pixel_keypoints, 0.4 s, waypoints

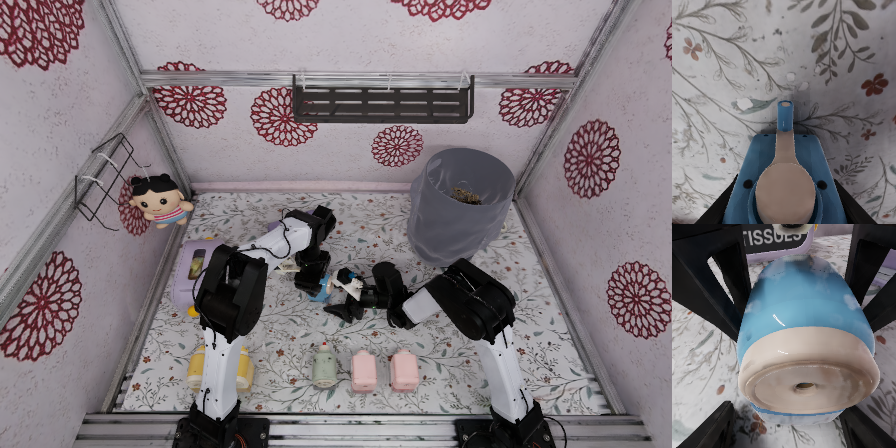R -10 202 964, -90 7 42, 25 -73 64, 76. L -54 163 947, 9 66 75, 25 -74 62, 57. Camera 879, 0 -65 -76

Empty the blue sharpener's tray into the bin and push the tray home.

R542607490496630488506581494 L474553510484576505477607512
